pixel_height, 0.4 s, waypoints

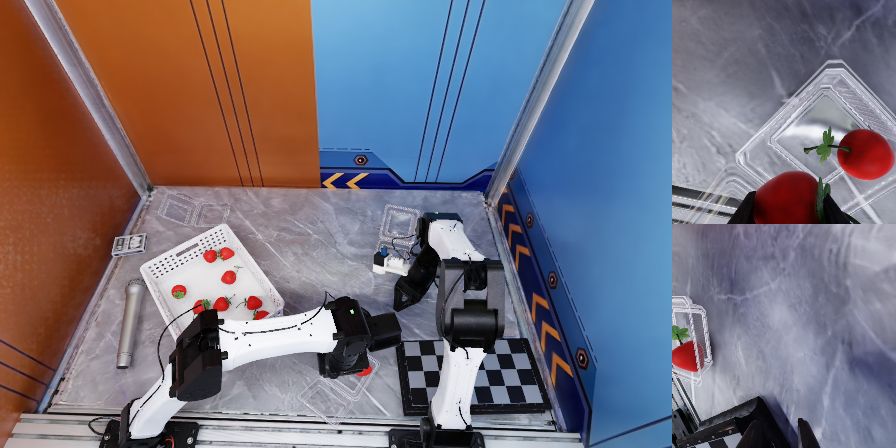R 150 841 436, -39 87 -29, 50 47 73, 22. L -2 845 286, -9 99 7, 98 8 16, 36. Camera 920, -1 77 64, 100 1 0

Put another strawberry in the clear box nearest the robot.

R400304079500500500501 L338370051499502503489
